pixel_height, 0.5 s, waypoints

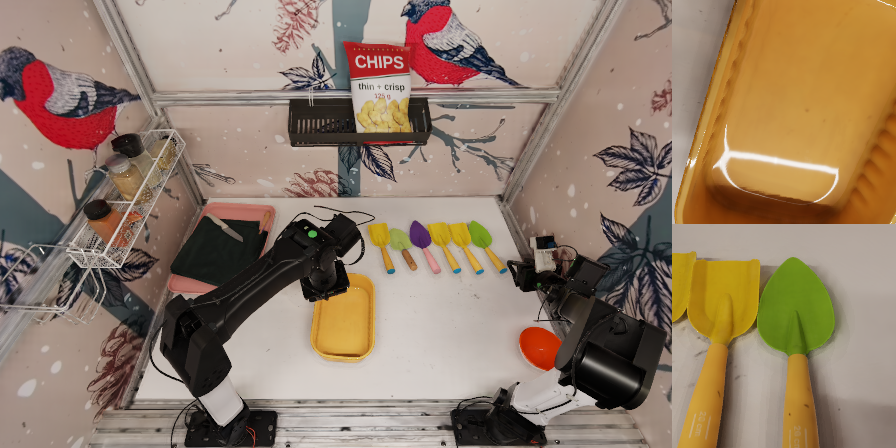R 508 757 507, -15 47 87, 99 2 16, 45. L -23 690 378, 8 99 13, 96 -11 26, 32. Camera 874, 0 76 65, 100 1 0

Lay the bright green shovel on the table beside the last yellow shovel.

R520263118501500499501 L328293184500500500501
